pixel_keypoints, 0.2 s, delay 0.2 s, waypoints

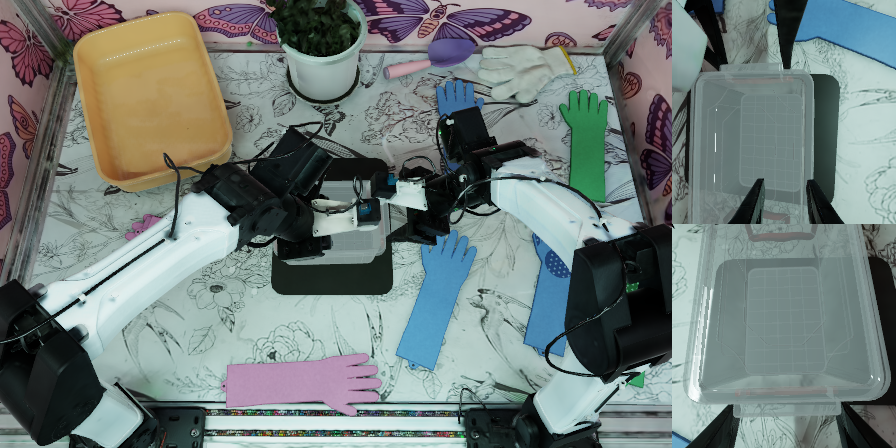R 94 -12 845, -65 29 70, -2 -93 37, 69. L -16 15 775, 41 20 89, 6 97 -24, 32. Camera 864, 1 -38 -93

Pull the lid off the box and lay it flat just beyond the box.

R614455499557521503554459497 L478501513515566497514518506
